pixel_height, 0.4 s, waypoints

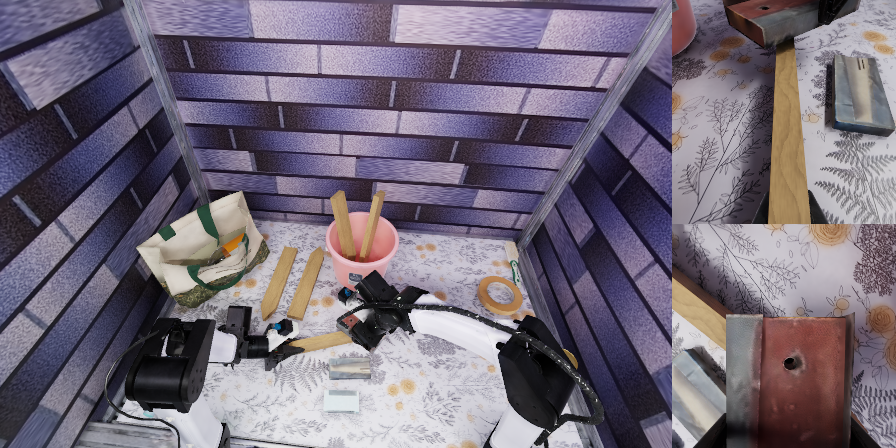R 76 805 397, -31 92 23, 63 2 78, 62. L -96 856 376, 88 43 20, 22 0 -98, 18. Camera 885, 0 71 70, 100 -1 0

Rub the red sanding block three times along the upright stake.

R361329082503501500481 L299348023498500501482
